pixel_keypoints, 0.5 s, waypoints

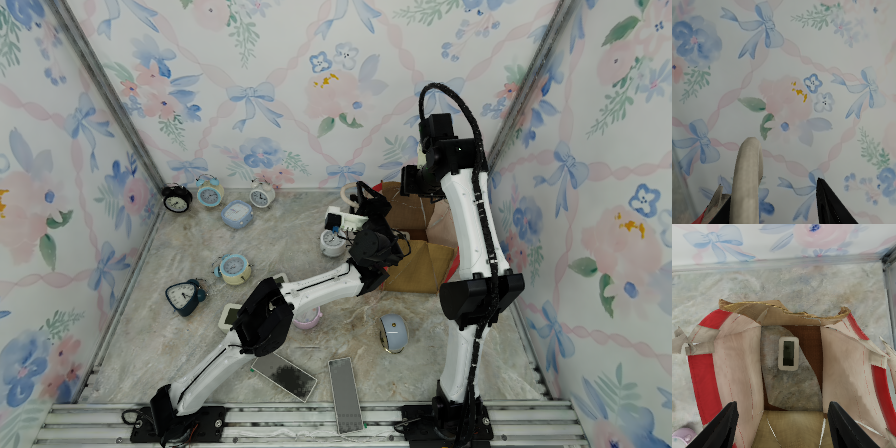R 205 -85 809, -1 15 99, 100 6 0, 64. L 53 -77 795, -36 -81 47, 29 -57 -77, 44. Camera 877, 1 -63 -78

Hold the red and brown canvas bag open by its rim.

R596429504566450503596452503 L548531468532453464522480475
